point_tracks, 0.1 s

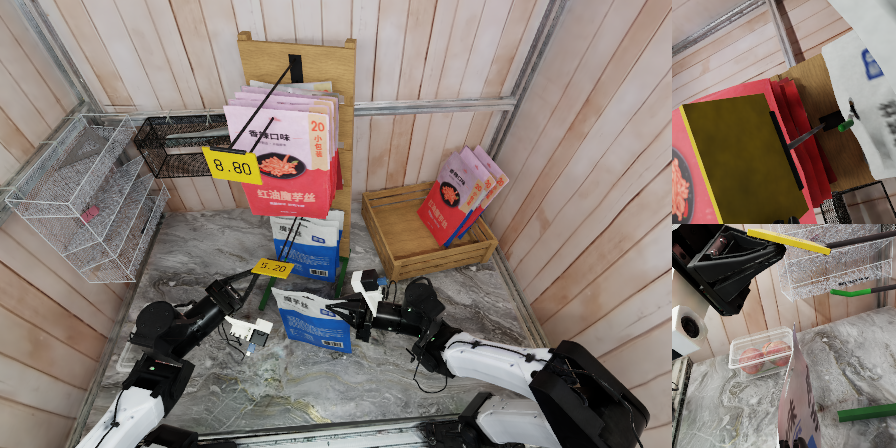R -9 171 686, -97 -15 16, 22 -60 77, 3. L -165 101 656, 67 -61 42, -27 32 91, 2. Camera 858, -1 -66 -75
0: (388.8, 316.6, 0.667)
1: (330.5, 309.7, 0.677)
2: (333.1, 301.0, 0.695)
10: (203.8, 317.9, 0.606)
11: (253.6, 275.3, 0.666)
12: (254.1, 273.3, 0.646)

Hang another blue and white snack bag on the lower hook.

0: (372.7, 306.2, 0.664)
1: (314.8, 295.0, 0.670)
2: (317.5, 287.2, 0.684)
10: (203.8, 318.0, 0.606)
11: (253.6, 275.2, 0.666)
12: (254.1, 273.3, 0.646)
